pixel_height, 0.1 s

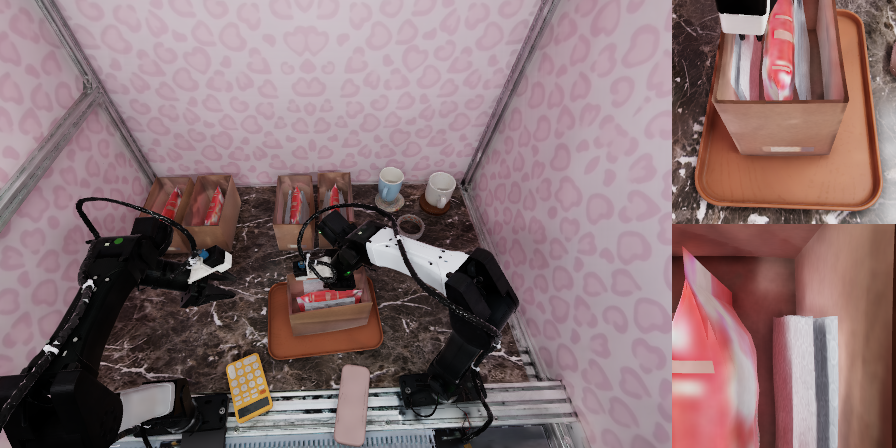R -16 763 395, -37 93 4, -16 -10 98, 14. L -228 649 324, 78 62 11, 14 0 -99, 40. Camera 881, 1 79 61, 100 -1 0

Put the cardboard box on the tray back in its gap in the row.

R328282123498500498499 L230287232500500500501
